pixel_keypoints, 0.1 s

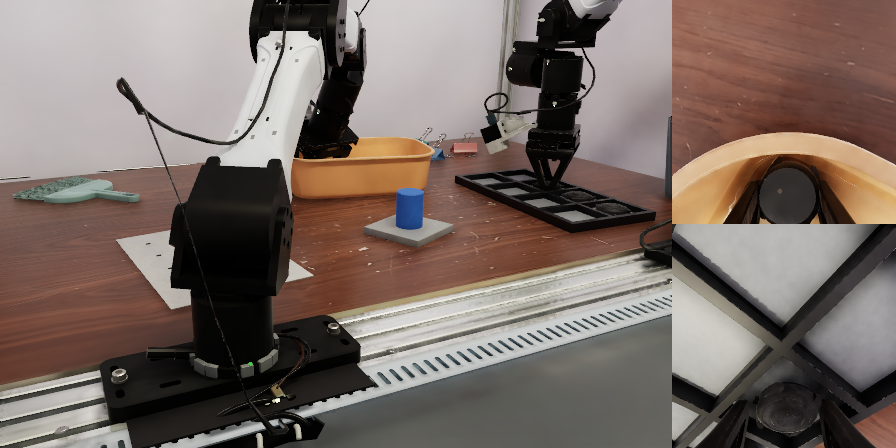R 342 -66 987, 1 95 31, 46 -28 84, 49. L -46 -87 1039, -32 71 63, 76 -20 62, 38. Camera 266, 0 -95 -32

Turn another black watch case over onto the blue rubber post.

R719332503708451504714438498 L497342500491426503457434495
